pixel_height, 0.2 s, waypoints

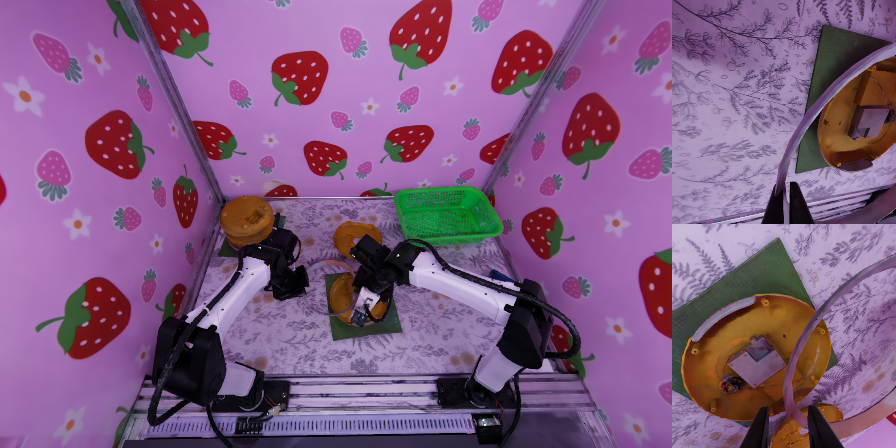R 73 733 351, -30 95 12, -87 -32 37, 26. L -101 751 364, 33 94 9, 91 -34 23, 4. Camera 874, 0 77 64, 100 0 0

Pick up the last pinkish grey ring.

R359294133500497502501 L302292123500500500496
